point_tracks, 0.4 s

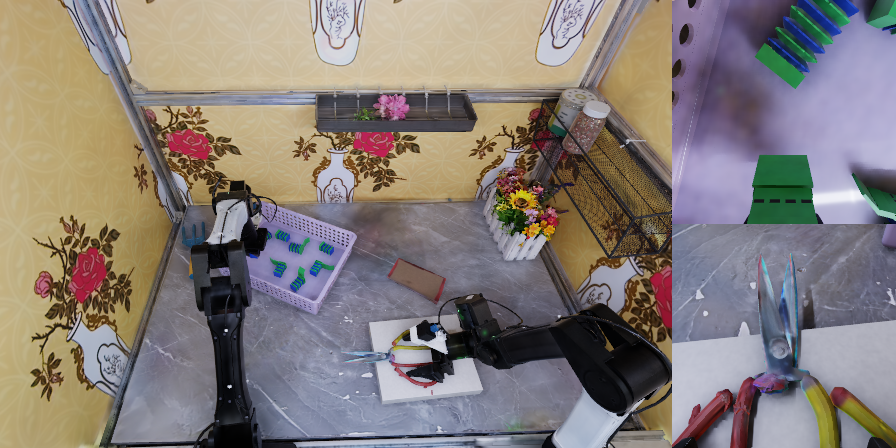R 175 309 891, -87 32 38, 3 -74 67, 81. L -238 83 1088, 2 54 84, 100 6 -6, 22. Camera 910, 0 -67 -74
0: (460.9, 345.3, 0.845)
1: (412.6, 376.7, 0.857)
2: (408.2, 335.0, 0.925)
10: (244.0, 230.8, 0.987)
11: (260.5, 253.3, 1.087)
12: (246.3, 252.3, 1.089)

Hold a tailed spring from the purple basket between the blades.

0: (460.9, 345.3, 0.845)
1: (412.6, 376.8, 0.857)
2: (408.2, 334.8, 0.925)
10: (245.7, 224.8, 0.881)
11: (263.7, 250.4, 0.980)
12: (249.4, 250.9, 0.981)
